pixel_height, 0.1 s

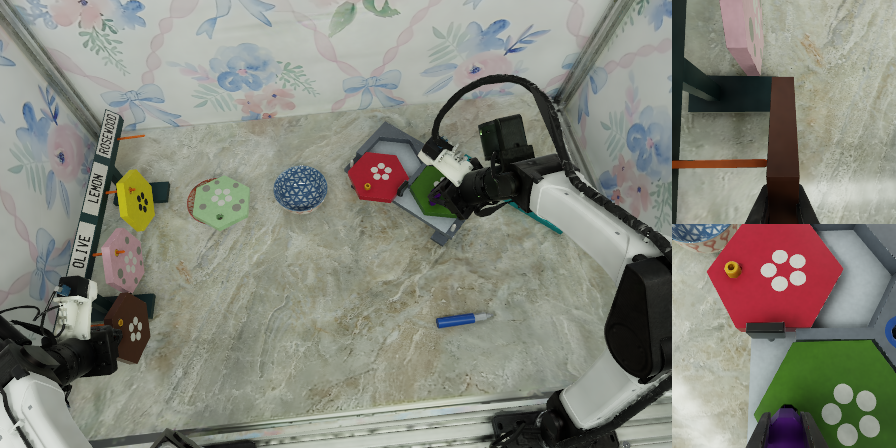R 180 722 443, -49 80 36, 62 3 78, 19. L -387 714 170, 4 85 52, 99 -9 6, 15. Camera 853, -2 88 47, 100 2 0

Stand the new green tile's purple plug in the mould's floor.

R437191135502500501481 L112337139500500500485
